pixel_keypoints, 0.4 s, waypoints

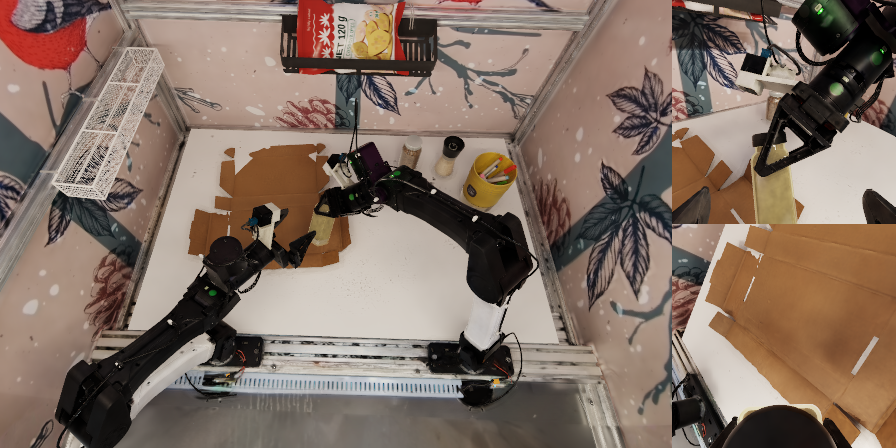R -27 -36 902, -71 25 65, 65 -11 75, 45. L -87 0 808, 70 -59 40, 71 53 -46, 90. Camera 929, 1 -50 -87

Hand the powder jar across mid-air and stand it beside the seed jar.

R543422494508437532514435492 L413567513472544531439506536
